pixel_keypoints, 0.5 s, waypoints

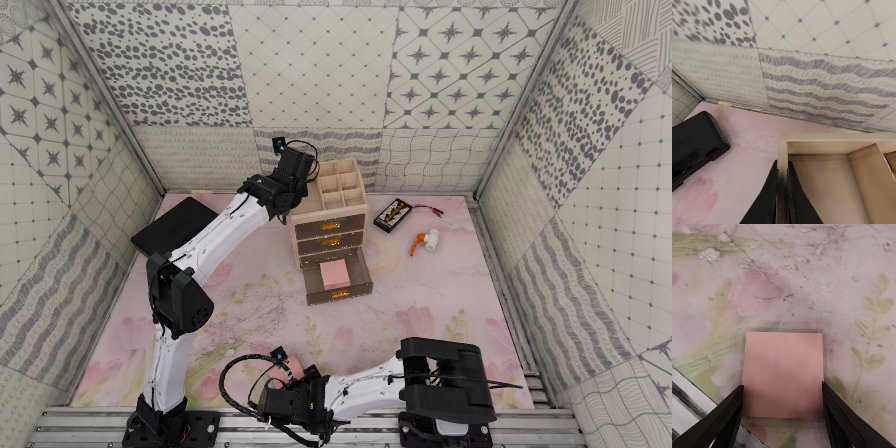R -104 388 790, -33 16 93, 82 -44 36, 74. L -137 -118 872, -20 -32 93, 98 -16 15, 9. Camera 872, 1 -64 -77

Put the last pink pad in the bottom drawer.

R490672462468652487489639460 L452449498453433498445435499
